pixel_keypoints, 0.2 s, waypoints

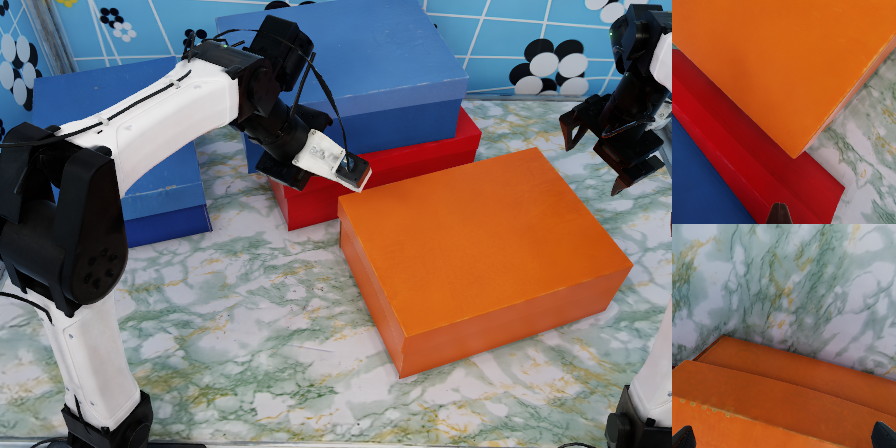R 375 -84 907, -1 51 86, 53 73 -42, 90. L -16 -70 861, 46 38 80, -50 86 -12, 0. Camera 791, 0 -65 -76

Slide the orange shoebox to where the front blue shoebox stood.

R789329526734379521781453516 L442360503485434502492416502
